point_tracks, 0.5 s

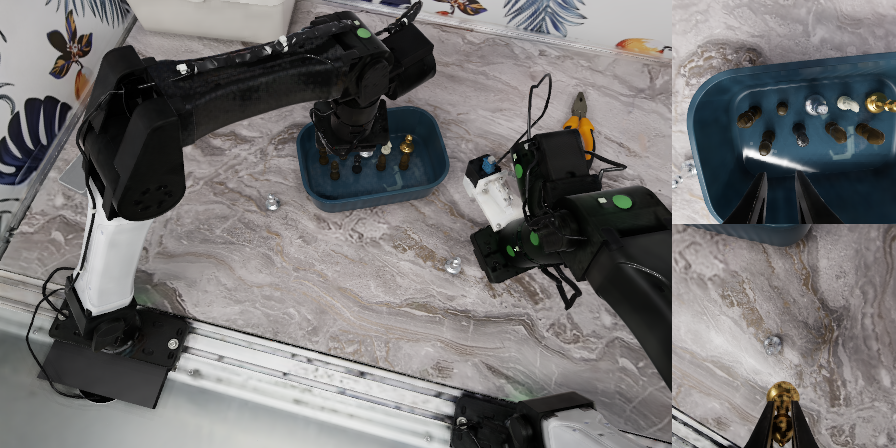R 211 37 637, -10 16 98, 92 -36 15, 13. L 17 -125 730, -5 19 98, 100 -6 6, 23. Camera 722, -1 -40 -92
0: (535.5, 240.0, 0.519)
1: (479.8, 255.3, 0.635)
2: (500.5, 246.5, 0.639)
10: (353.5, 112.3, 0.613)
11: (360.6, 143.8, 0.732)
12: (333.2, 145.3, 0.729)

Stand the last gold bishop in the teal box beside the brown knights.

0: (489.8, 187.4, 0.537)
1: (450.0, 213.1, 0.653)
2: (463.1, 209.3, 0.656)
10: (301.6, 122.3, 0.583)
11: (326.9, 156.7, 0.699)
12: (295.1, 151.1, 0.702)
